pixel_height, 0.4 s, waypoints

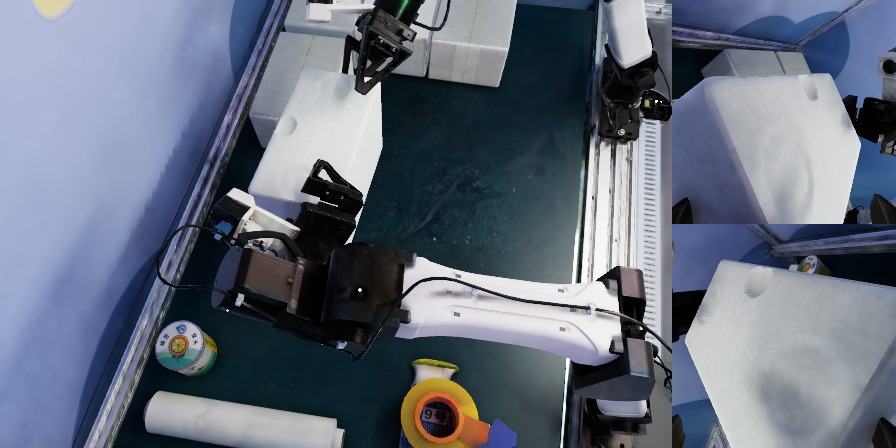R -26 557 486, -52 46 -72, -25 73 64, 96. L -91 555 305, -13 36 92, 51 -77 37, 96. Camera 896, -9 90 43, 100 10 0

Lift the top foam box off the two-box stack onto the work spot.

R462086355500470501501 L436171349502523482499
